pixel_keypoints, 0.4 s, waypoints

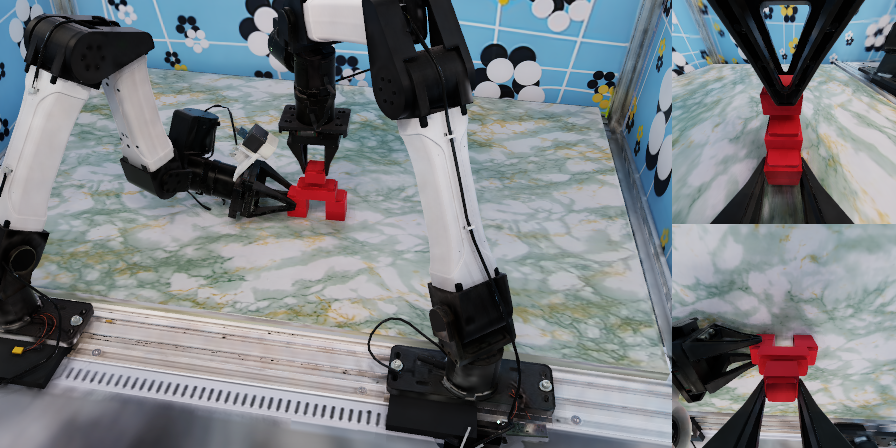R -32 -91 1046, -1 78 63, 99 8 -9, 30. L -77 -42 1095, 96 25 7, -11 64 -76, 31. Camera 687, 0 -77 -63

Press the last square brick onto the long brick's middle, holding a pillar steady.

R480316502475417500488418502 L383433500453467511455456490
